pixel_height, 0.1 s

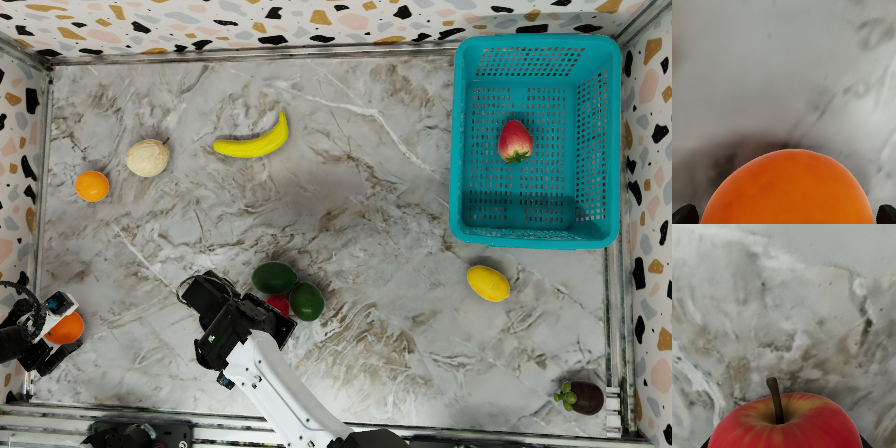R -221 820 -122, -8 99 -12, -86 0 52, 57. L -646 828 -140, 11 99 10, 69 0 -72, 93. Camera 854, -12 99 7, 99 12 0

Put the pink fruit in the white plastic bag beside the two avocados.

R270324034500500500492 L061328025500500500501
